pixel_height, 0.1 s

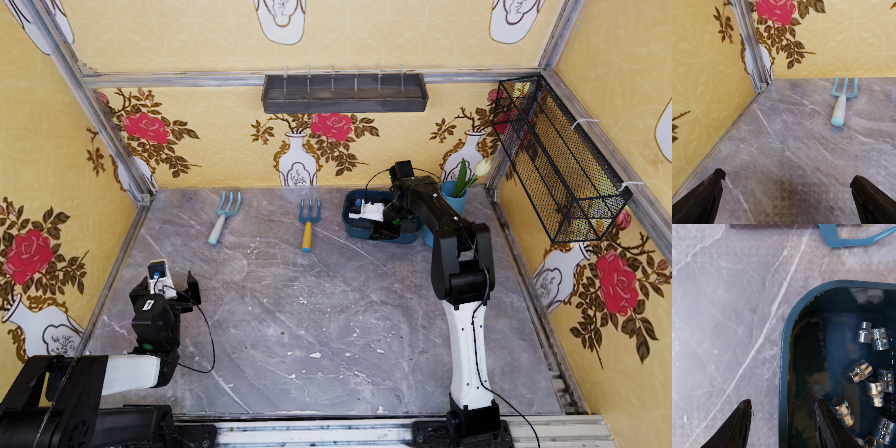R 97 802 644, -43 87 22, 15 -17 97, 47. L -411 751 456, -31 21 93, 95 16 28, 92. Camera 875, -1 77 64, 100 1 0

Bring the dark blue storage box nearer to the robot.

R374233056500499500499
